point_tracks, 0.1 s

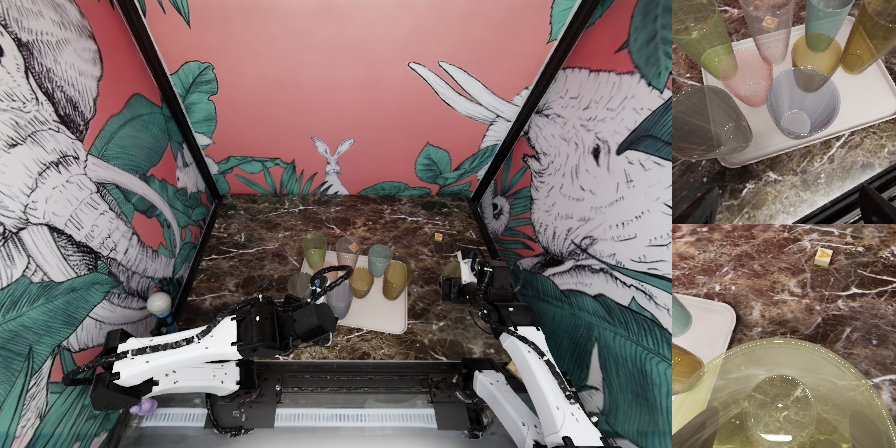R 351 172 804, -4 -8 100, 100 -2 4, 80. L -49 222 696, 28 1 96, 90 35 -27, 89. Camera 882, 1 -63 -77
0: (477.7, 296.1, 0.685)
1: (438.3, 282.6, 0.802)
2: (471.4, 281.7, 0.806)
10: (297.1, 327.9, 0.581)
11: (336.1, 320.5, 0.682)
12: (298.4, 301.9, 0.711)

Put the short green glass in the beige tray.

0: (467.4, 305.5, 0.677)
1: (429.4, 292.6, 0.794)
2: (460.3, 290.4, 0.800)
10: (297.1, 327.9, 0.581)
11: (336.3, 320.6, 0.682)
12: (298.2, 301.8, 0.711)
